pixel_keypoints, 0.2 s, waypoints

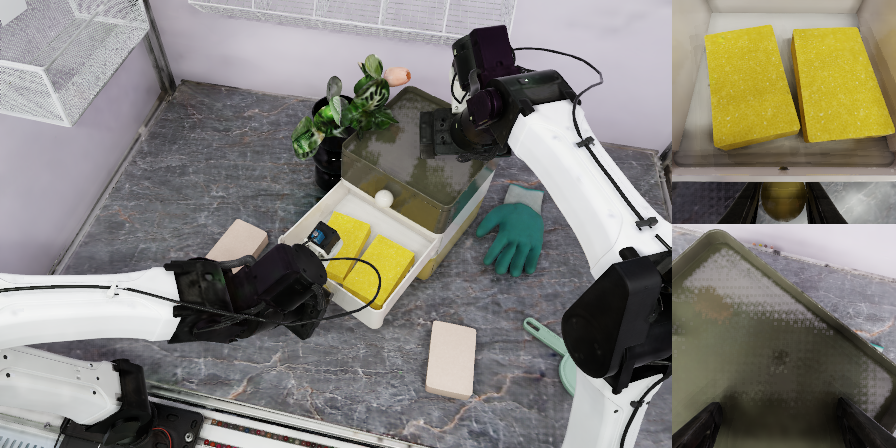R 186 -129 764, -3 1 100, 100 -3 3, 80. L -28 102 731, 43 -1 90, 78 51 -36, 29. Camera 765, 1 -58 -81

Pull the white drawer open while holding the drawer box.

R641360507586388506648385506 L438620500504625490459576510
